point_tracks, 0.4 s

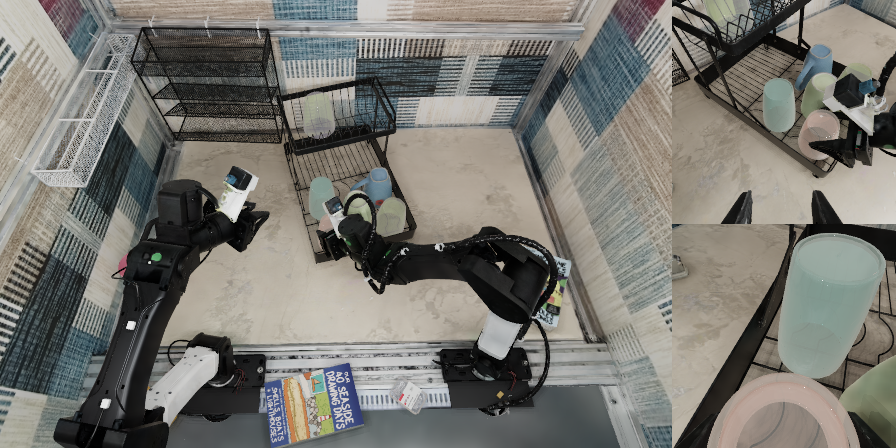R -10 7 952, -48 -37 80, 83 -50 26, 71. L -161 -24 753, 51 -31 80, 80 51 -32, 36. Camera 920, -2 -51 -86
0: (356.4, 246.2, 0.856)
1: (317.3, 235.9, 0.941)
2: (346.6, 218.1, 0.964)
10: (210.3, 231.5, 0.658)
11: (266.9, 219.0, 0.745)
12: (246.7, 205.2, 0.762)

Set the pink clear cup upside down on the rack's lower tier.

0: (355.5, 247.5, 0.857)
1: (313.3, 238.3, 0.938)
2: (348.6, 217.1, 0.967)
10: (210.3, 231.5, 0.658)
11: (267.0, 219.1, 0.744)
12: (246.7, 205.1, 0.762)
